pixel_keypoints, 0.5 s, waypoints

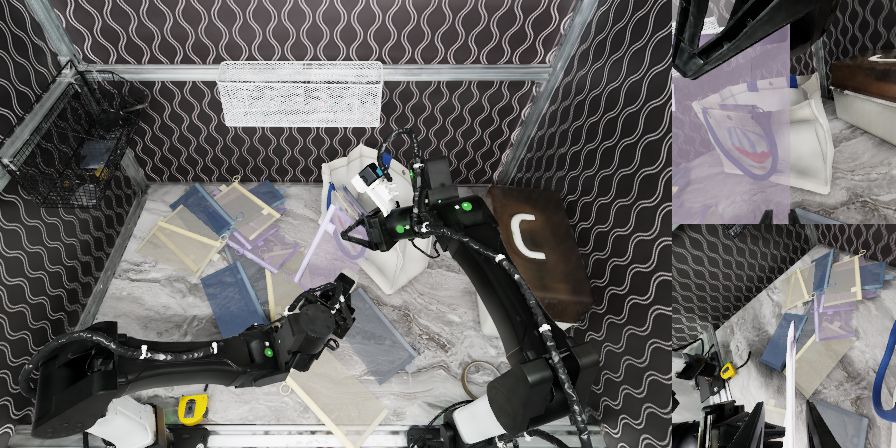R 30 15 725, -82 15 55, 49 -33 81, 30. L 18 127 765, 45 -51 73, 83 53 -14, 12. Camera 885, 0 -63 -78

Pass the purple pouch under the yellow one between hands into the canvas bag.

R571497510512512528516507494 L480656502512598503504590501
